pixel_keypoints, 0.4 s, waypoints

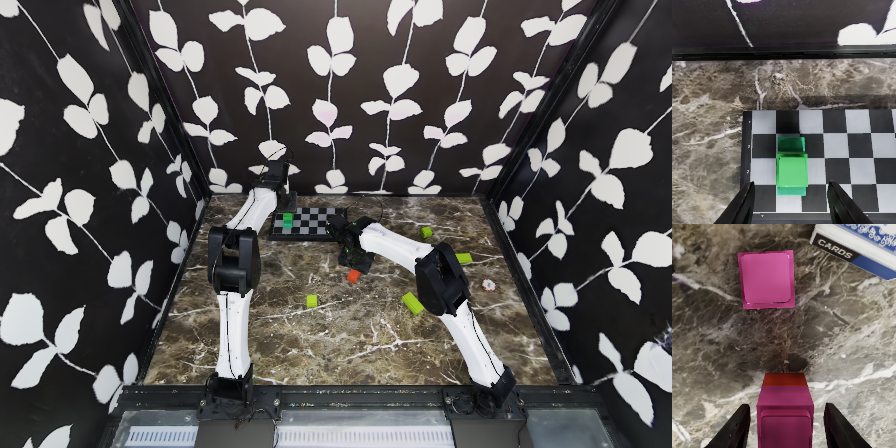R 70 139 992, 9 46 88, 91 33 -27, 51. L -177 -63 1038, -1 10 100, 100 1 0, 52. Camera 884, 2 -64 -77

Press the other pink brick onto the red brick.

R522529452511543460535557458 L443463500460473500438472500
